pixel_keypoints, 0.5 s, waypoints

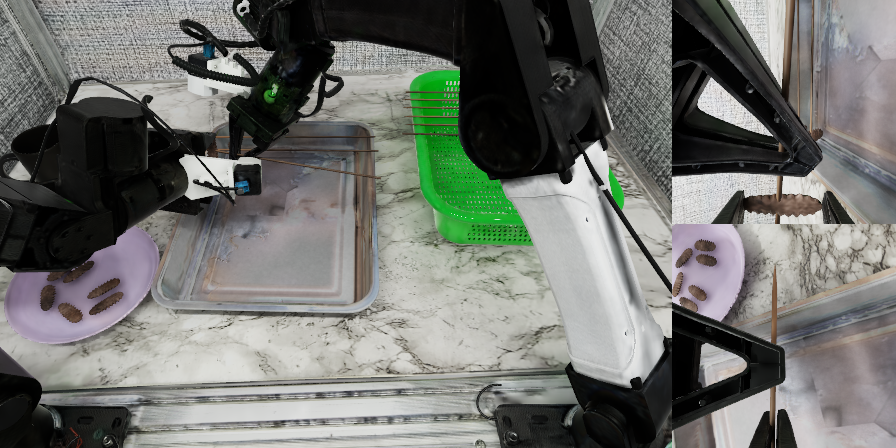R -136 -94 582, -58 63 53, 28 -45 85, 2. L -177 -98 582, 28 -43 86, -2 89 46, 45. Camera 500, -2 -66 -75

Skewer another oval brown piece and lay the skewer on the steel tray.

R446299498400403501407398495 L318440500378439509369347491
